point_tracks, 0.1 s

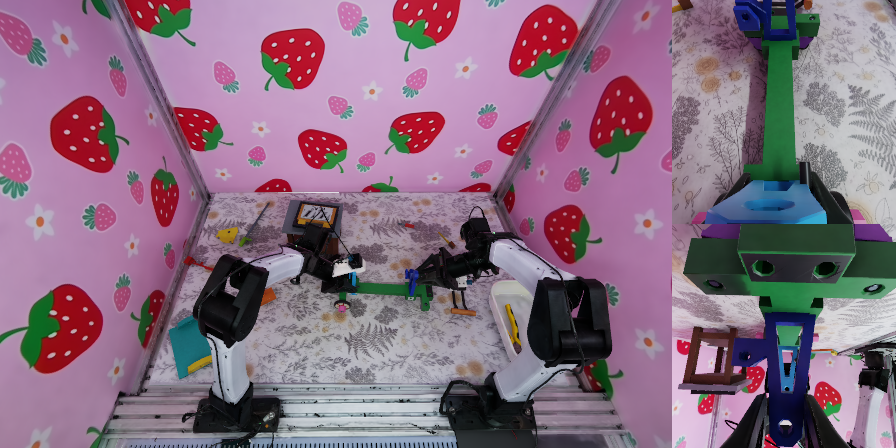R 234 145 861, -76 34 55, -8 79 -60, 29. L 49 175 912, 77 44 47, -7 79 -62, 39. Camera 885, -1 -64 -77
0: (462.9, 264.4, 0.794)
1: (419.6, 268.3, 0.875)
2: (421.0, 284.2, 0.846)
10: (320.4, 268.4, 0.856)
11: (352.3, 292.7, 0.894)
12: (353.1, 274.5, 0.931)

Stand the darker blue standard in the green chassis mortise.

0: (462.9, 264.3, 0.793)
1: (419.5, 268.7, 0.873)
2: (421.1, 284.3, 0.843)
10: (320.4, 268.4, 0.856)
11: (352.6, 286.5, 0.906)
12: (352.8, 280.4, 0.918)
